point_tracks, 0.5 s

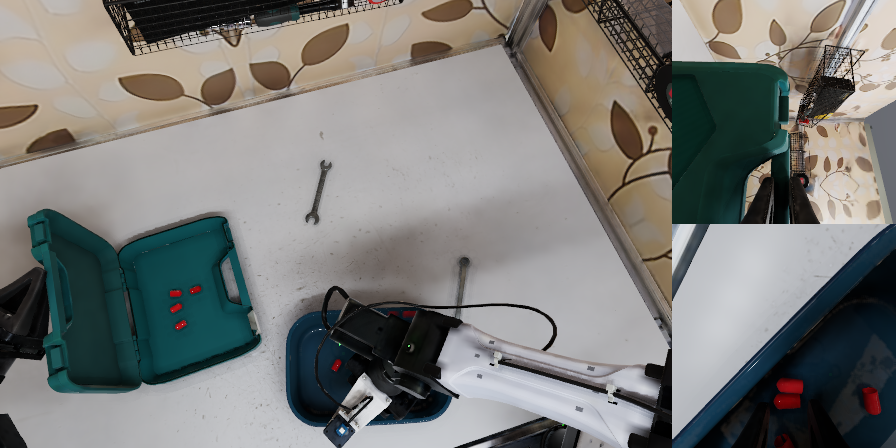R 49 256 693, -25 57 78, -72 -65 24, 28. L -370 71 569, 43 -85 29, -7 -35 -94, 14. Camera 768, 0 -37 -93
0: (396.0, 366.8, 0.599)
1: (379.8, 404.0, 0.687)
2: (356.6, 380.5, 0.699)
10: (-23.8, 371.6, 0.535)
11: (30.1, 277.4, 0.553)
12: (48.5, 283.7, 0.585)

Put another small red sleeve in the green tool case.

0: (393.8, 366.6, 0.609)
1: (379.4, 403.5, 0.698)
2: (356.3, 380.0, 0.710)
10: (-23.7, 371.7, 0.535)
11: (34.1, 278.8, 0.560)
12: (44.9, 282.5, 0.578)
